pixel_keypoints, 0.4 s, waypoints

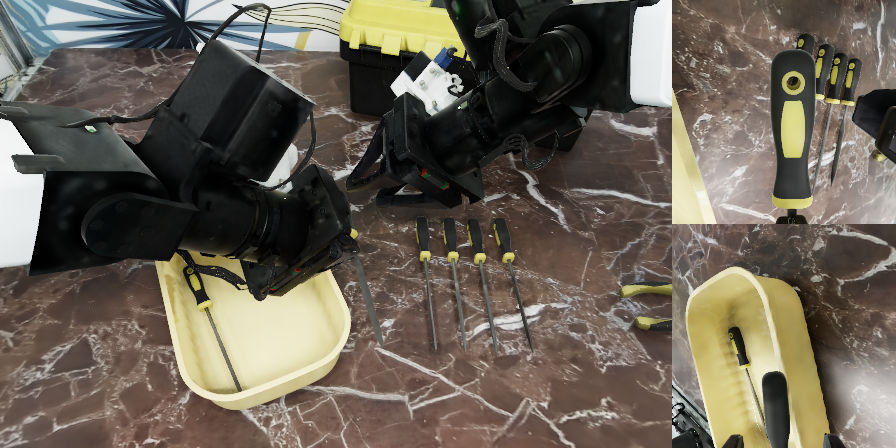R 36 -34 470, -66 35 67, 75 35 56, 38. L 9 21 451, 59 19 79, 73 -54 -42, 3. Camera 481, -1 -63 -78

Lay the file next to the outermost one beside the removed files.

R623369528498430510537466515 L418482476528506472513523471
